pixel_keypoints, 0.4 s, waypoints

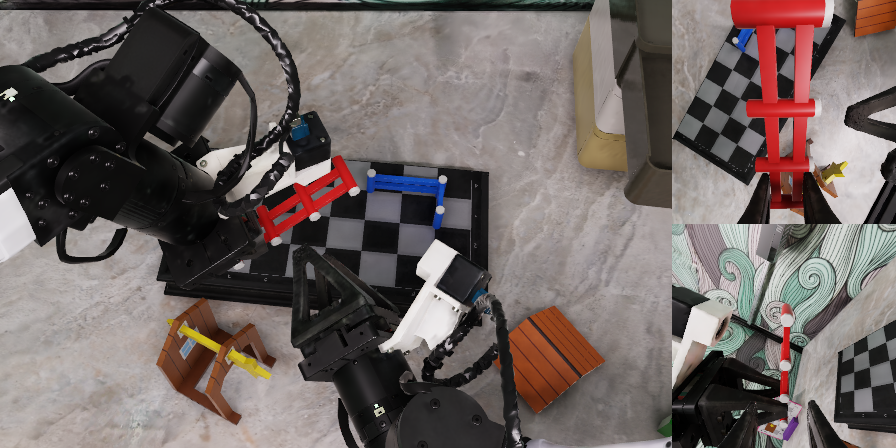R -15 33 576, -43 -82 38, 38 21 90, 34. L -75 10 599, 37 24 90, 42 82 -39, 21. Camera 731, -1 -50 -87

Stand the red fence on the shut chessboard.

R548762500468552504493567497 L328455497418525504409496490
